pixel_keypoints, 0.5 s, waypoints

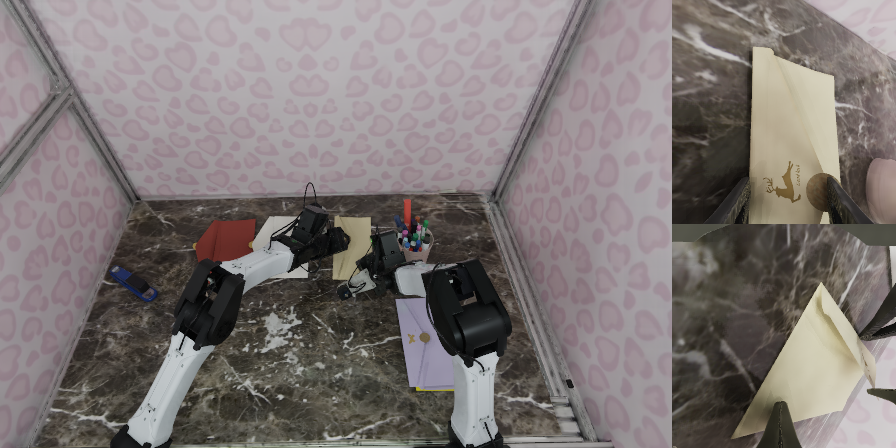R 82 128 1057, -29 8 95, -47 -88 -7, 0. L 8 52 1101, 50 -2 87, 81 -34 -47, 55. Camera 917, 0 -63 -78

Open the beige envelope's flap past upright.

R548577504532581503529571504 L469537513508518491494535498
